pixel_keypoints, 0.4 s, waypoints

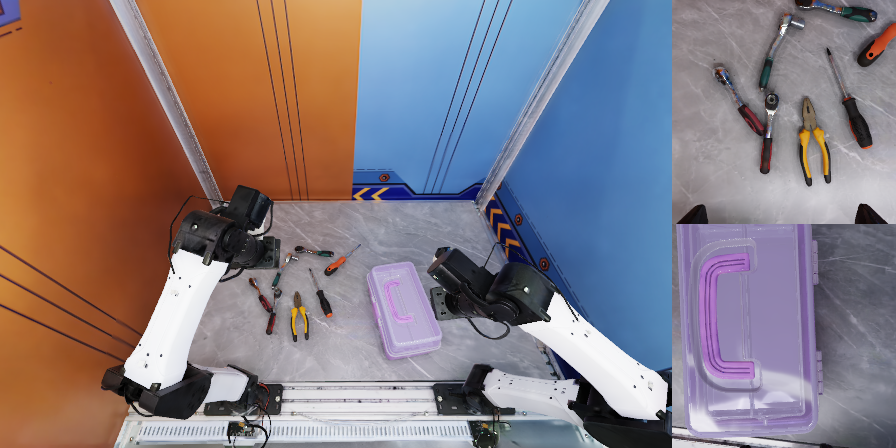R 248 184 650, -5 29 96, 99 -10 8, 30. L -179 82 656, 0 27 96, 100 -1 1, 67. Camera 880, 0 -65 -76

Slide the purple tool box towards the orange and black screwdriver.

R597612605560611582586607594 L410537500443551500409551500
